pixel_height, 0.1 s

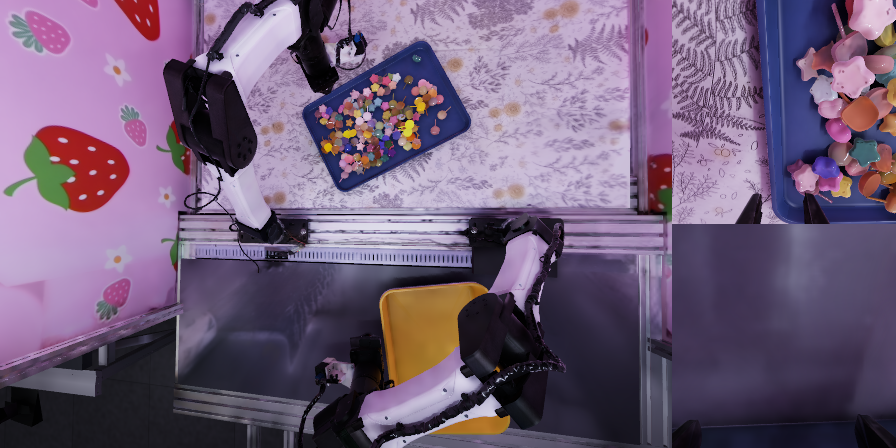R -29 640 -301, 2 100 2, -12 -2 99, 84. L -139 631 362, 0 100 -1, 42 -1 -91, 23. Camera 701, -17 98 2, 98 17 0

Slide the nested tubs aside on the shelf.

R379354064499500501501 L325086070500500500501
